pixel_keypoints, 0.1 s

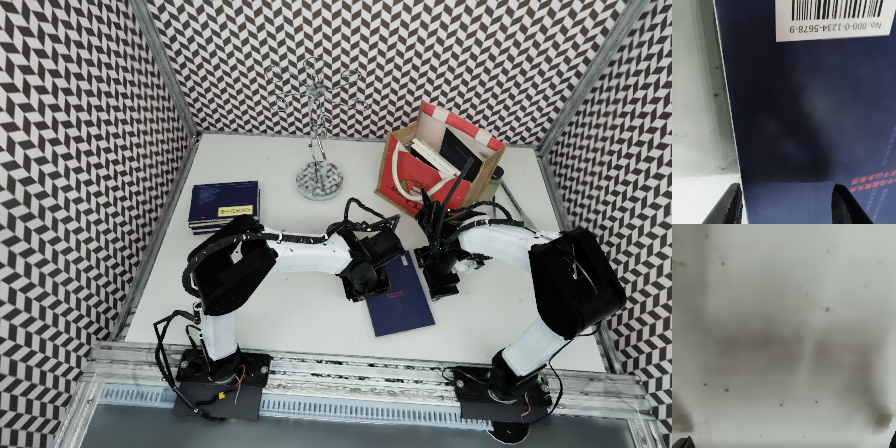R 234 143 919, -5 56 83, 22 81 -54, 84. L 87 168 893, 26 49 83, 94 -32 -11, 38. Camera 867, 0 -55 -83

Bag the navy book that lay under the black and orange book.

R606550500585556502601615498 L526575506545598505525608504
